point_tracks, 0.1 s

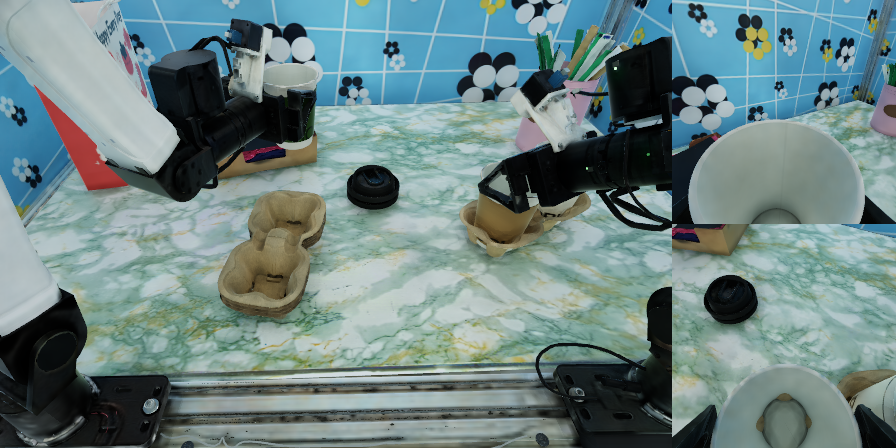R 240 -64 537, -37 1 93, 88 -33 36, 93. L -75 -197 598, 48 -56 67, 88 30 -37, 82. Camera 427, -1 -75 -66
0: (602.1, 163.2, 0.425)
1: (482.5, 189.2, 0.516)
2: (542.5, 165.5, 0.557)
10: (234.2, 124.6, 0.517)
11: (315.2, 99.4, 0.579)
12: (259.0, 87.1, 0.617)

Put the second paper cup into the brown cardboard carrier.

0: (603.4, 163.6, 0.424)
1: (483.2, 189.9, 0.515)
2: (544.3, 166.5, 0.556)
10: (221.9, 125.7, 0.517)
11: (287.7, 94.3, 0.598)
12: (227.8, 89.4, 0.616)
